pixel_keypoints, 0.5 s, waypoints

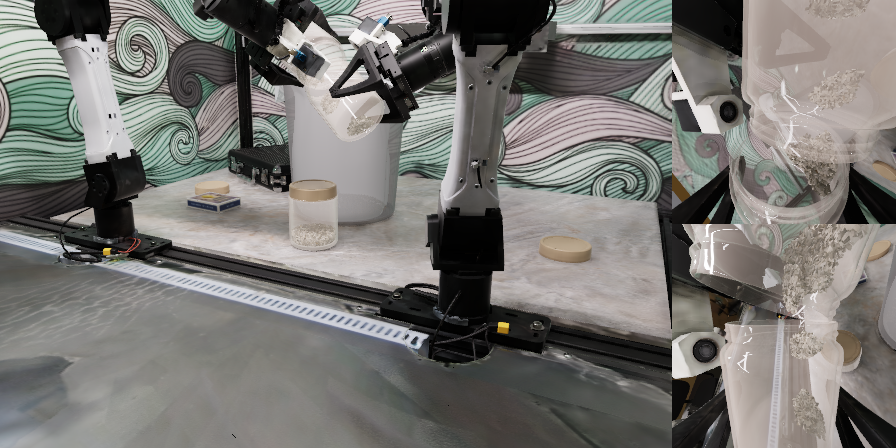R 20 -176 823, -87 43 22, 36 26 90, 85. L -36 -262 874, 65 23 72, -58 76 28, 85. Camera 324, 0 -96 -30

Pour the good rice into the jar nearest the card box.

R590298531508317546516336505 L431196486470261498498218498
